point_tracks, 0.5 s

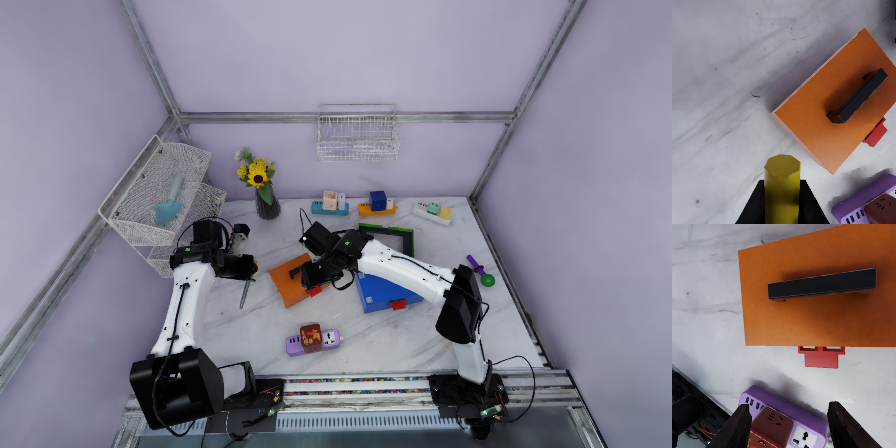R -69 161 790, -43 47 77, 82 -15 55, 54. L -248 129 797, 26 22 94, 96 5 -28, 20. Camera 874, 0 -64 -77
0: (329.2, 265.3, 0.697)
1: (300.7, 283.3, 0.770)
2: (323.1, 276.5, 0.810)
10: (224.3, 264.9, 0.684)
11: (256.9, 268.8, 0.791)
12: (244.9, 267.6, 0.802)

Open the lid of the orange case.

0: (318.0, 272.5, 0.739)
1: (305.9, 293.5, 0.828)
2: (328.2, 281.7, 0.853)
10: (223.4, 267.1, 0.686)
11: (253.3, 270.5, 0.796)
12: (245.7, 269.9, 0.802)
